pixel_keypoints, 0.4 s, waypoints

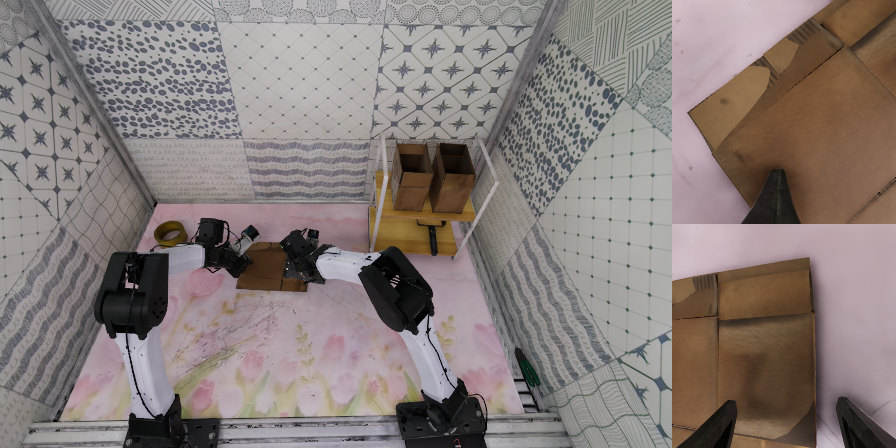R -99 144 1011, -20 19 96, 96 21 16, 71. L -273 118 1033, 39 19 90, 72 55 -43, 0. Camera 888, 2 -65 -76

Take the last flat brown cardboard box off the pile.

R471565498455565500480572497 L387553500416562500412556500
